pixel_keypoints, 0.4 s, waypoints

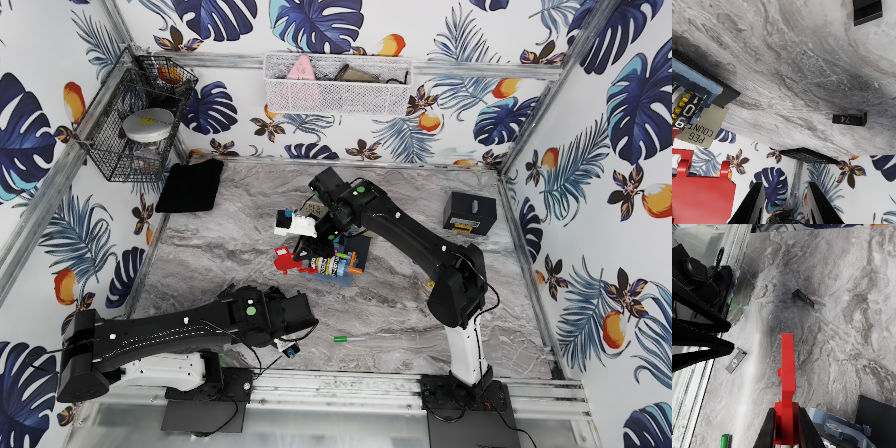R -89 73 826, -67 58 47, -12 -71 70, 14. L -159 177 811, -13 -8 99, -84 53 -7, 29. Camera 936, 2 -56 -83

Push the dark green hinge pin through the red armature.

R544480531500500549501490533 L441630522444637516455616520
